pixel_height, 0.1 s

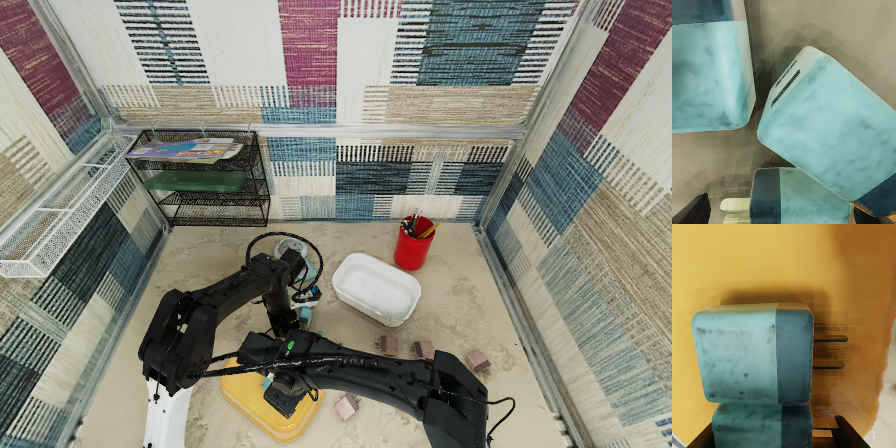R -88 751 204, -11 99 8, 55 -1 84, 61. L -142 819 398, -1 100 -2, 43 -2 -90, 85. Camera 840, 1 73 69, 100 -1 0

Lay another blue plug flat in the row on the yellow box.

R293390089500500499514 L282321021500500500458
